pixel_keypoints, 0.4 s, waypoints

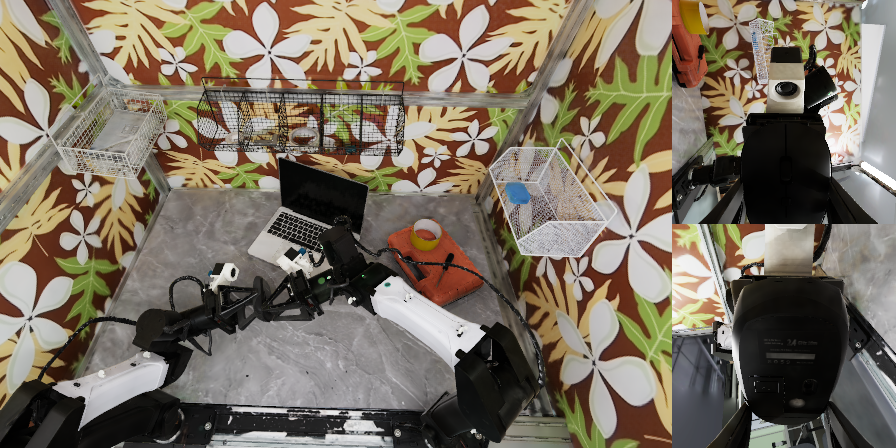R -125 173 656, -91 42 -6, 21 56 80, 52. L -161 155 679, 94 -34 -1, -21 -57 -79, 56. Camera 888, 0 -61 -79

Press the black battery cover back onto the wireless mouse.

R490593498427622485443644504 L369642496417604499430623488
